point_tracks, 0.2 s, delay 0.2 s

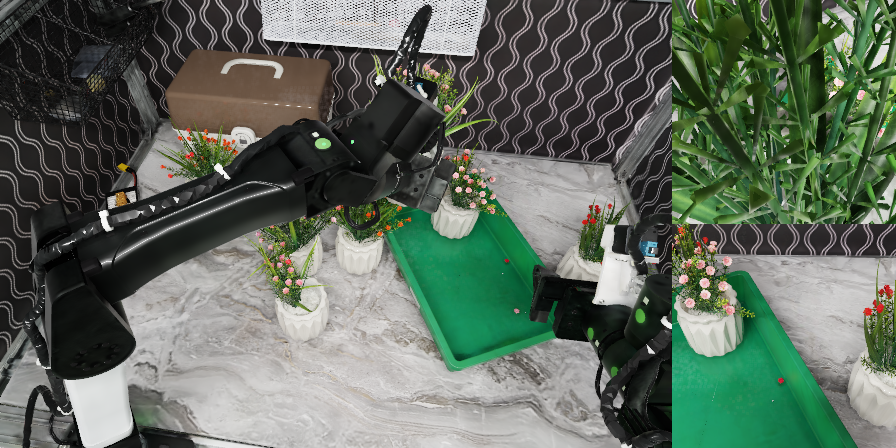R 319 71 563, 12 -44 89, 99 10 -9, 99. L 104 -83 620, 41 -18 89, 86 41 -31, 92. Camera 720, 0 -62 -79
0: (622.2, 341.5, 0.457)
1: (532.4, 273.4, 0.568)
2: (627.3, 283.8, 0.558)
10: (381.5, 172.8, 0.513)
11: (444.2, 181.2, 0.603)
12: (373.6, 152.5, 0.638)

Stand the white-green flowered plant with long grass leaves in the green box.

0: (622.2, 341.5, 0.457)
1: (532.3, 273.3, 0.568)
2: (627.5, 283.8, 0.558)
10: (418.3, 181.9, 0.554)
11: (466.2, 189.8, 0.642)
12: (426.2, 168.1, 0.669)
